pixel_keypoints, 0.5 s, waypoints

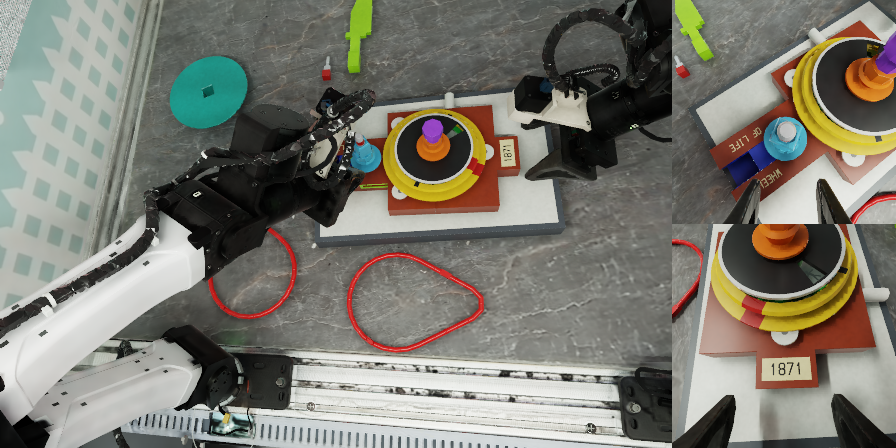R 261 -101 670, -54 26 80, 6 -94 35, 71. L 8 -71 673, 53 -28 80, 78 52 -34, 36. Camera 712, -20 -31 -93

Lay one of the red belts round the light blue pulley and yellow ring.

R789317481699428483693329482 L441444458517422460485393459
